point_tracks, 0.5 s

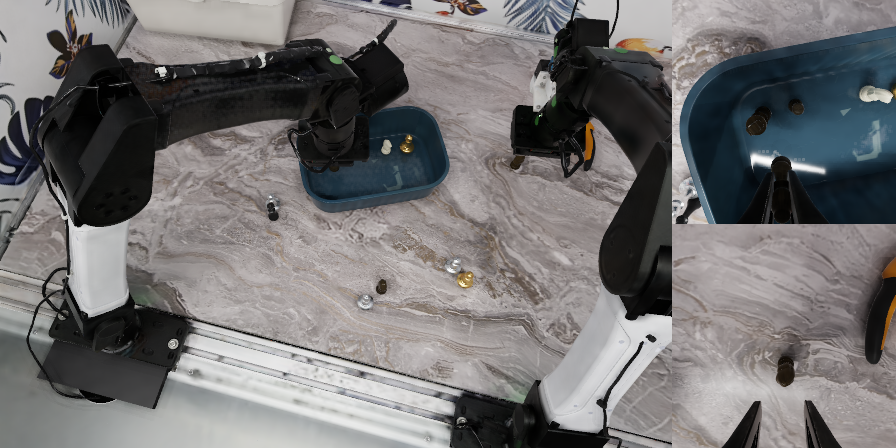R 316 -122 766, 3 20 98, 99 10 -5, 31. L -3 -108 753, 1 18 98, 100 0 -1, 12. Camera 722, -1 -40 -92
0: (559.9, 119.3, 0.648)
1: (512.2, 148.3, 0.767)
2: (543.5, 151.2, 0.764)
10: (333.4, 129.3, 0.635)
11: (344.2, 157.5, 0.753)
12: (324.2, 157.5, 0.753)

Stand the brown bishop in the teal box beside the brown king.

0: (552.1, 127.1, 0.675)
1: (506.7, 153.5, 0.794)
2: (537.9, 156.6, 0.791)
10: (334.1, 136.5, 0.657)
11: (340.5, 162.8, 0.775)
12: (328.5, 162.8, 0.775)
